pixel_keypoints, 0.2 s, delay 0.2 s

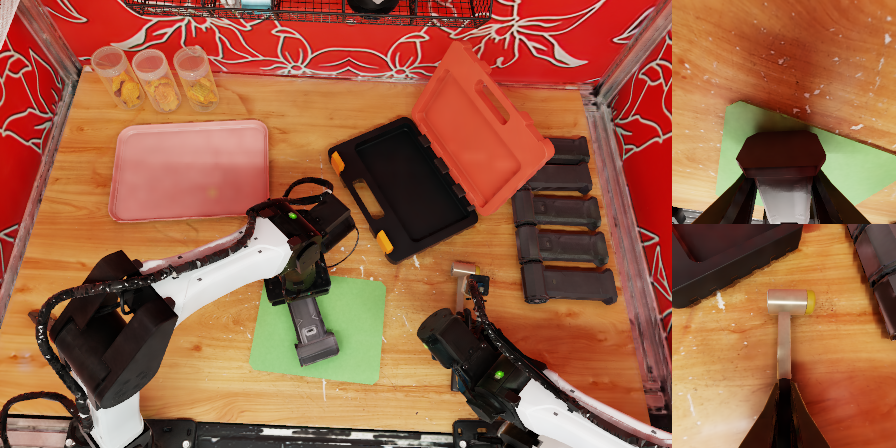R 213 170 847, 10 -24 96, 99 13 -7, 12. L -65 118 852, -2 44 90, 97 -22 13, 50. Camera 852, 2 -41 -91

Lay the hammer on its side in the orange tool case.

R646692410613645423625647428 L461566499474598497457604503
